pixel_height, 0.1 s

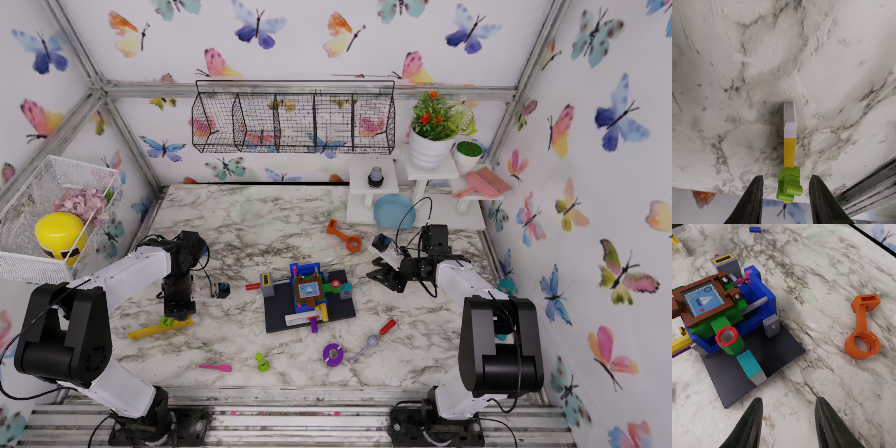R 109 750 464, -74 58 34, 42 0 91, 37. L -387 807 372, -25 97 -6, 30 2 -95, 36. Camera 881, 1 77 63, 100 -1 0

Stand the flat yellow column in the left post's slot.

R375269131500500500499 L183312059501500500501
